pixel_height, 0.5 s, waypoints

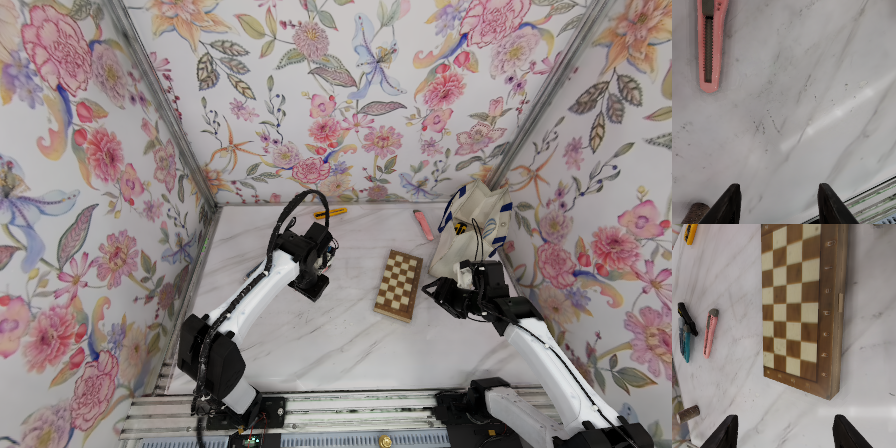R 282 747 354, -46 74 49, 73 63 -27, 60. L -65 730 356, 7 99 9, 83 -1 -56, 49. Camera 899, 1 77 63, 100 -1 0

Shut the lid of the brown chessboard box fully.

done
